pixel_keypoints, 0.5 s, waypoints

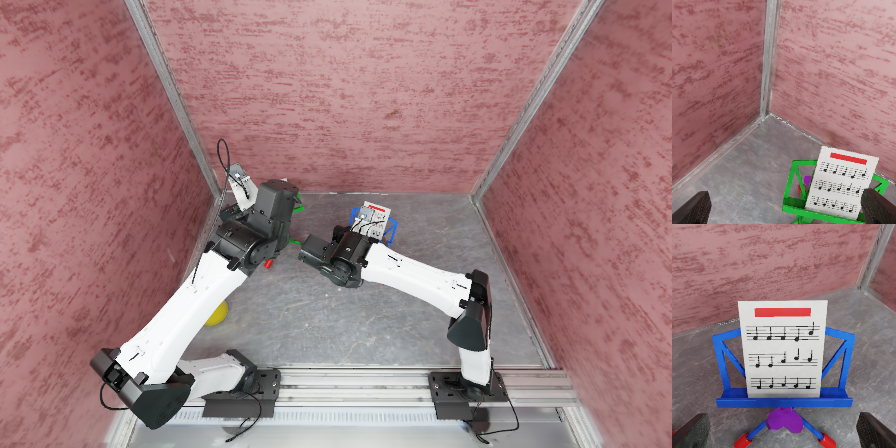R 79 28 724, 36 -42 83, 92 33 -23, 92. L -207 -62 632, -50 -47 73, 83 -50 25, 91. Camera 863, 3 -63 -78

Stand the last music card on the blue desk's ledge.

R515550498509504499551526496 L428497500435444501390479499
